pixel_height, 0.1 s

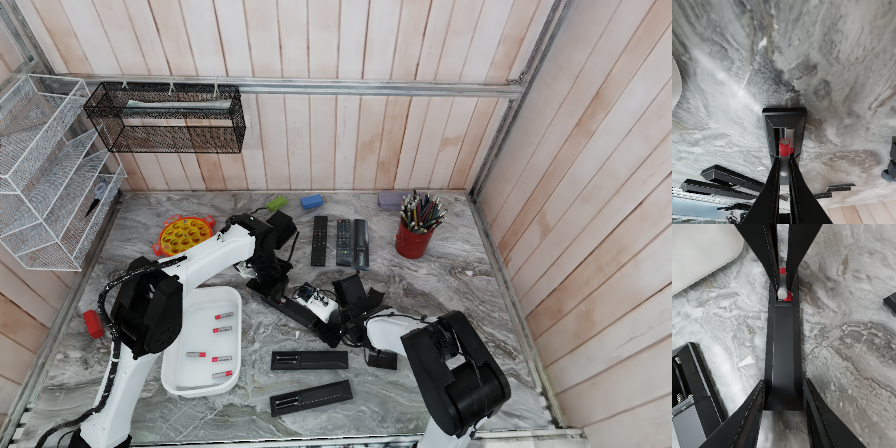R -18 856 401, -55 76 34, 53 0 85, 40. L -116 840 460, 17 98 -9, 54 -2 84, 9. Camera 879, 3 77 64, 100 -3 0

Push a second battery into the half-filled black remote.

R317322023500500500487 L278299029497500501491
